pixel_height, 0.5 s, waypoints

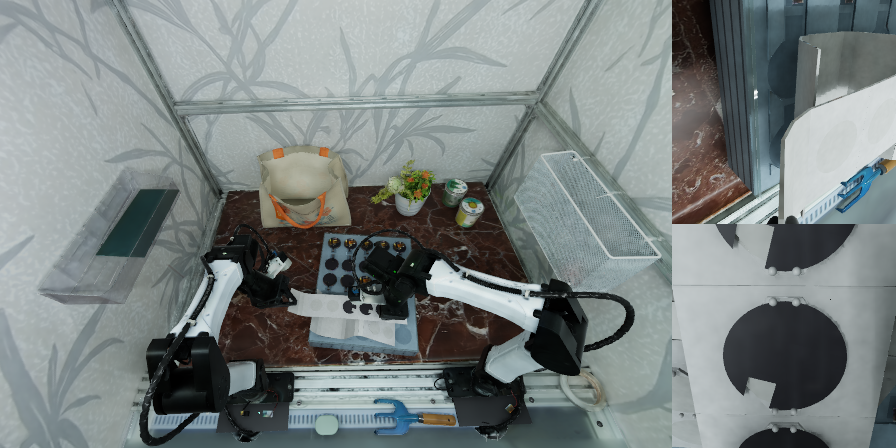R 110 762 280, -16 99 2, 6 -1 100, 49. L -142 732 288, 62 78 -7, 78 -63 -7, 0. Camera 881, -3 80 60, 100 3 0

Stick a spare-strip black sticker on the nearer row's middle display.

R385307123500500501481 L292302150500500501499
